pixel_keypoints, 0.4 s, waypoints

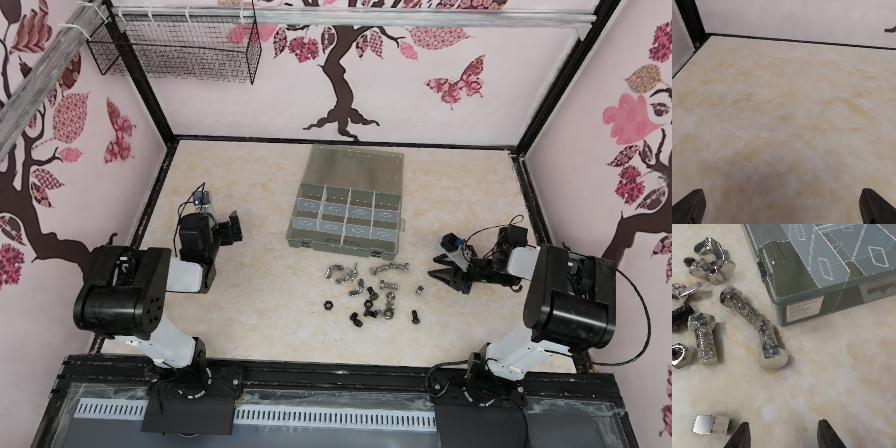R 251 108 939, -74 1 67, 45 -74 50, 36. L -311 -19 976, -8 -55 83, 100 -8 4, 88. Camera 897, 0 -55 -83

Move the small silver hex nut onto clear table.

R646607460594604473603581467 L372530500
